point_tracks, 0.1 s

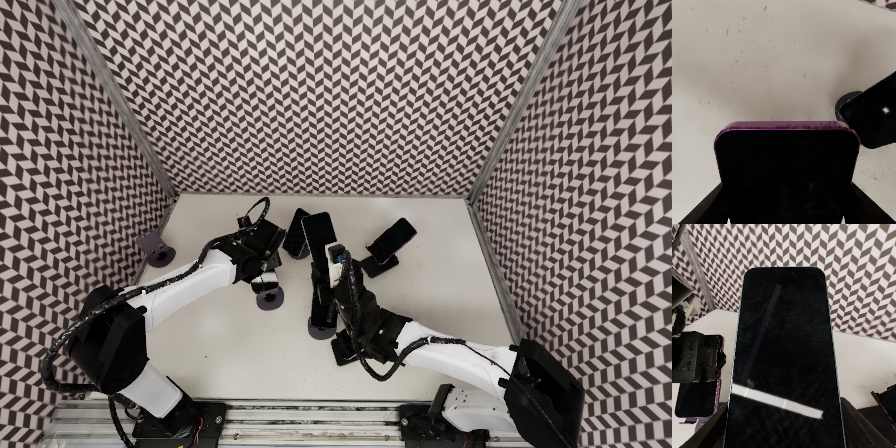R -18 93 739, -36 -58 73, 93 -26 25, 71. L -218 94 859, -21 3 98, 93 -29 21, 71. Camera 869, 1 -63 -78
0: (347.9, 301.0, 0.651)
1: (310.3, 268.4, 0.728)
2: (346.1, 257.2, 0.750)
10: (255.6, 261.7, 0.742)
11: (273.6, 252.9, 0.869)
12: (241.2, 263.1, 0.850)

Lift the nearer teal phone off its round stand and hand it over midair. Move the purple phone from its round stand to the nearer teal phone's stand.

0: (347.9, 301.0, 0.651)
1: (312.5, 267.7, 0.729)
2: (344.0, 257.8, 0.749)
10: (257.3, 264.1, 0.754)
11: (272.1, 256.3, 0.880)
12: (244.1, 265.2, 0.861)
